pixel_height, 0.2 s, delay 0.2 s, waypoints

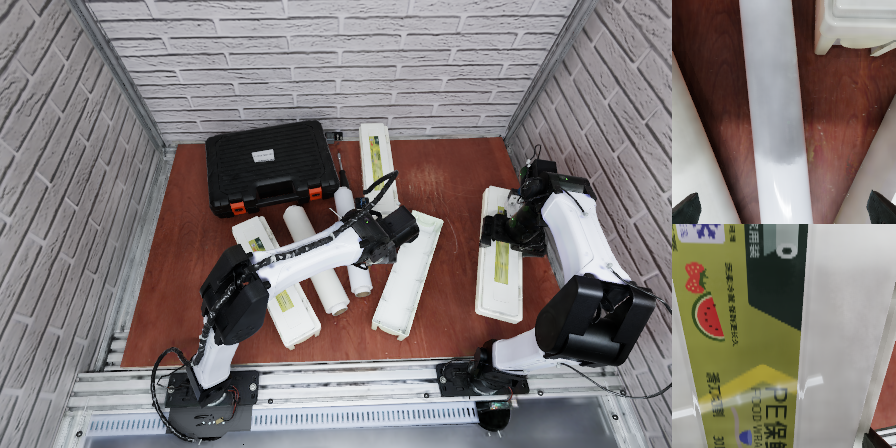R 400 733 377, 1 100 5, 97 0 -25, 88. L 69 761 381, -3 90 43, 100 0 6, 97. Camera 878, 1 86 51, 100 -1 0

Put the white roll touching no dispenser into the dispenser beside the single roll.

R502247145500500500459 L359235132502495501501
